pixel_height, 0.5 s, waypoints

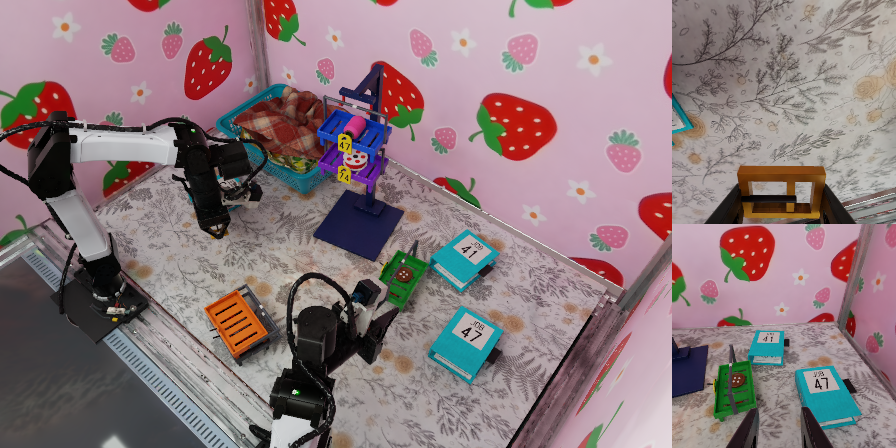R 81 797 492, 71 17 68, 69 0 -72, 29. L -280 914 782, 0 100 2, 35 2 -93, 49. Camera 1025, -1 76 65, 100 1 0

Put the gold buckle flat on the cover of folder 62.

R386308228500500500501 L214182098498517498495
